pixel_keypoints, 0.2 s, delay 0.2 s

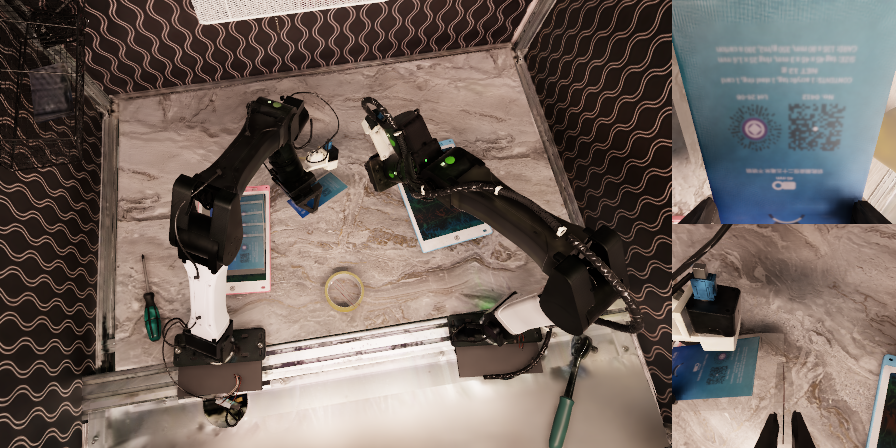R 74 -123 835, -45 -16 88, 83 -43 35, 10. L -72 -54 898, 26 60 75, 56 54 -63, 75. Camera 918, -2 -31 -95

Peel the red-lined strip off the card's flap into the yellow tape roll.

R564461460527458472536450467 L451405505481474511463446501
